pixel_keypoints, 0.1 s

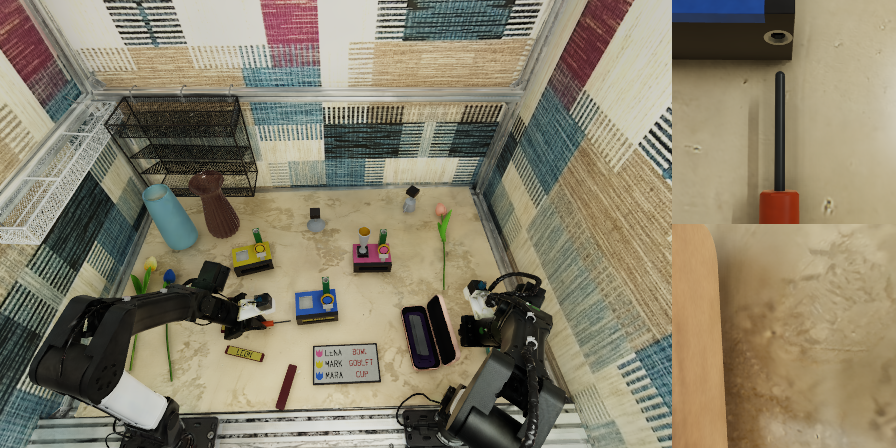R 309 265 839, -24 31 92, 97 11 22, 0. L -195 260 895, 64 42 64, 12 77 -62, 13. Camera 887, -1 -62 -78

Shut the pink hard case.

R649657511614656511621656512 L387631500426654505426642495
